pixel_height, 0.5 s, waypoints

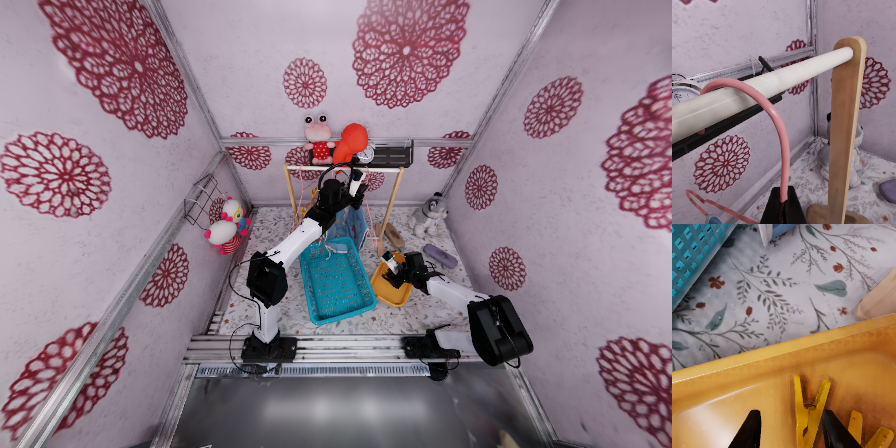R 233 842 396, -44 78 45, 72 1 69, 39. L 113 504 596, 76 3 65, 65 13 -75, 4. Camera 891, 0 77 63, 100 0 0

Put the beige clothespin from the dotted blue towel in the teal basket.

R387273049500500500501 L365187389500502500524
